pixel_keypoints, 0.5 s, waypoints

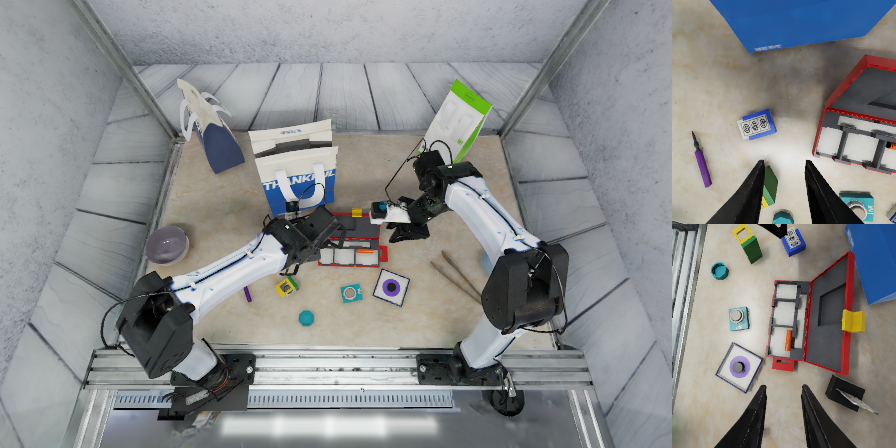R 145 23 787, -49 48 73, -8 -86 51, 35. L -98 67 805, -11 8 99, 98 -14 12, 38. Camera 850, 0 -43 -90

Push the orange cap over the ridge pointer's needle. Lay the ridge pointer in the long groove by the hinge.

R545488509537532536536509526 L412581494430575494411585493
